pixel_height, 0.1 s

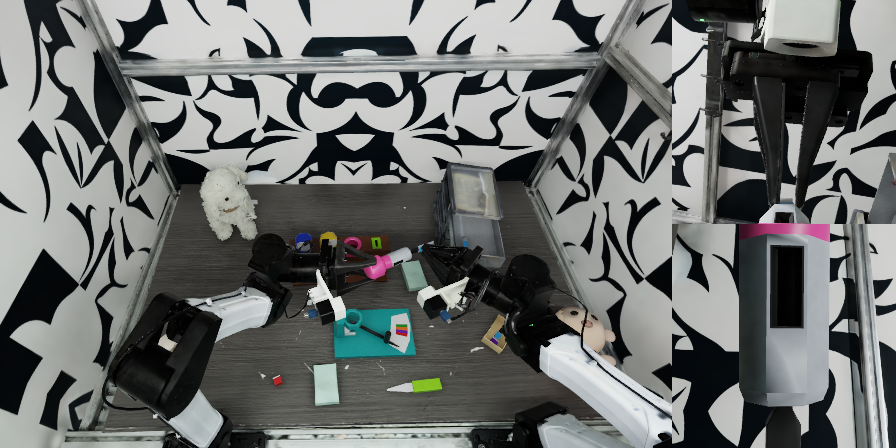R 181 617 428, -75 7 66, -3 -100 6, 12. L 63 618 388, 100 -7 -7, 6 99 -13, 40. Camera 889, 0 78 63, 100 0 0

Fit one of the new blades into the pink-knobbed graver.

R424252271499498500488 L369269271500500500460
